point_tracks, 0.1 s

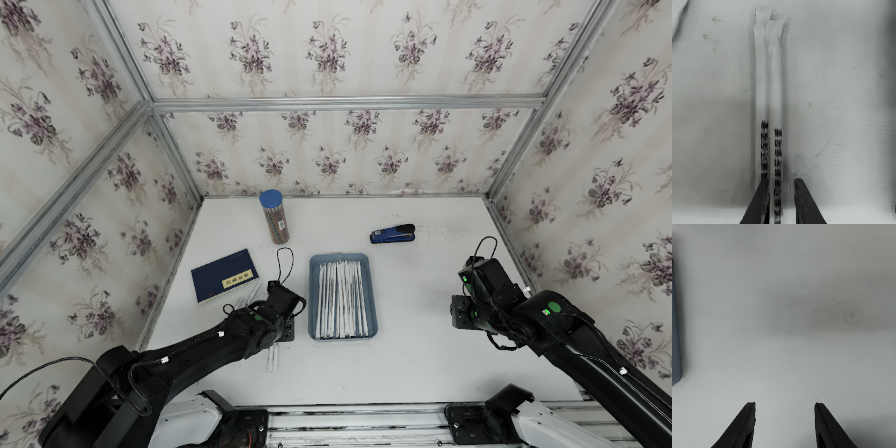R 292 198 649, 3 22 97, 100 5 -5, 40. L -157 278 768, -3 29 96, 100 -5 4, 16. Camera 789, 0 -65 -76
0: (489.2, 315.0, 0.532)
1: (450.2, 309.3, 0.650)
2: (476.7, 311.1, 0.647)
10: (269.5, 329.3, 0.653)
11: (284.9, 325.8, 0.769)
12: (271.5, 326.7, 0.768)

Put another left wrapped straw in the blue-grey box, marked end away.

0: (489.1, 314.9, 0.532)
1: (450.0, 309.3, 0.650)
2: (476.8, 311.1, 0.647)
10: (270.8, 329.7, 0.660)
11: (285.5, 326.2, 0.776)
12: (272.2, 327.1, 0.774)
